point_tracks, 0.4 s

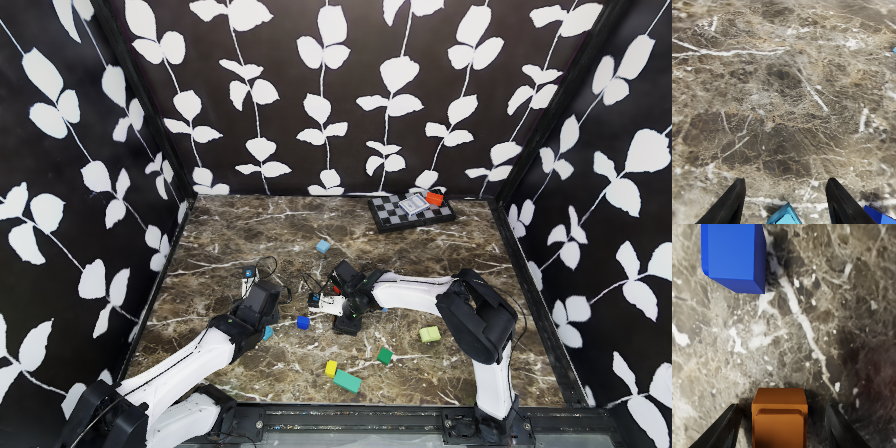R 10 272 920, -34 56 76, 17 -75 64, 60. L -204 208 864, -15 -7 99, 98 -14 14, 58. Camera 898, 1 -64 -77
0: (356.1, 305.2, 0.829)
1: (337.2, 335.2, 0.894)
2: (341.9, 308.2, 0.945)
10: (254.3, 319.2, 0.746)
11: (273.4, 300.5, 0.869)
12: (243.3, 305.6, 0.858)

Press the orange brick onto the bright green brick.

0: (355.6, 305.4, 0.828)
1: (338.9, 324.7, 0.913)
2: (340.1, 318.0, 0.926)
10: (254.3, 319.2, 0.745)
11: (273.4, 300.5, 0.869)
12: (243.3, 305.6, 0.858)
